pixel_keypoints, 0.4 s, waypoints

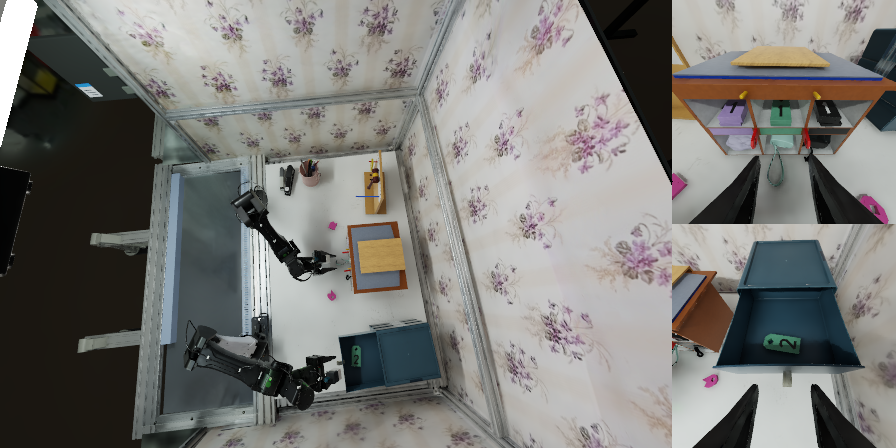R -9 501 942, 80 4 60, 15 96 -25, 50. L -10 166 1156, 97 1 26, 8 95 -30, 48. Camera 1279, 0 -27 -96

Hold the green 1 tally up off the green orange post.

R484726451501688490503730487 L473558498501565498500546493
